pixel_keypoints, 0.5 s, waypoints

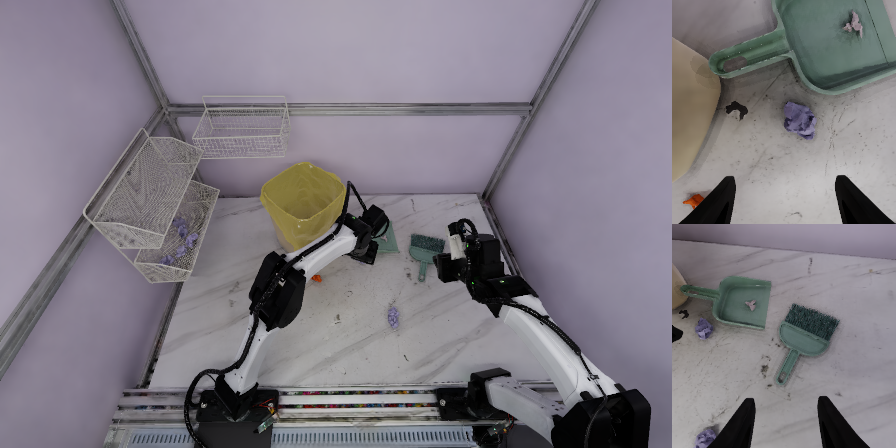R 301 96 843, -14 -16 98, 98 -14 12, 44. L 67 93 969, 4 29 96, 95 29 -12, 68. Camera 904, 0 -63 -78

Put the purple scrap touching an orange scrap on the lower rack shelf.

R632571501595554500619548501 L524527515540544510511534516
